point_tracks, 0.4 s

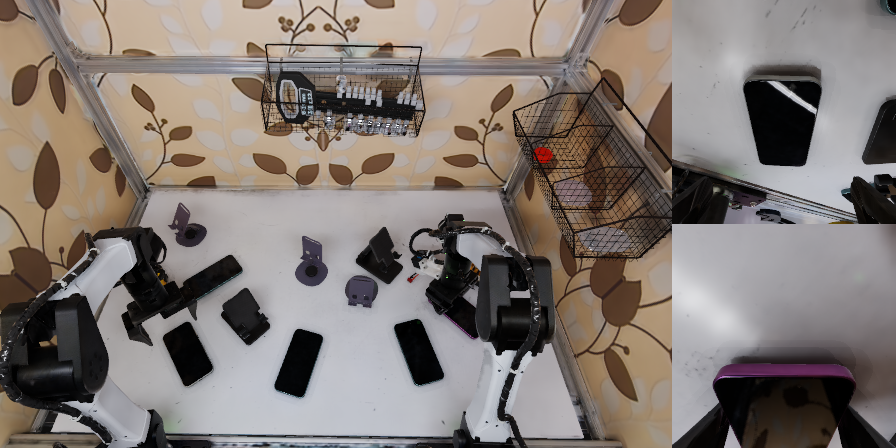R 280 189 967, 8 69 72, 74 -53 42, 71. L -357 225 846, 15 78 61, 81 -45 38, 92. Camera 883, 0 -63 -77
0: (455.4, 271.3, 0.880)
1: (437.1, 311.6, 0.948)
2: (459.6, 289.3, 0.986)
10: (147.4, 290.4, 0.773)
11: (196.2, 313.7, 0.867)
12: (146.1, 342.2, 0.825)

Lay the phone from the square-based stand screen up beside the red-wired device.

0: (456.0, 272.1, 0.879)
1: (439.5, 311.3, 0.948)
2: (458.7, 292.3, 0.981)
10: (147.4, 290.4, 0.773)
11: (196.4, 313.5, 0.868)
12: (145.9, 342.3, 0.825)
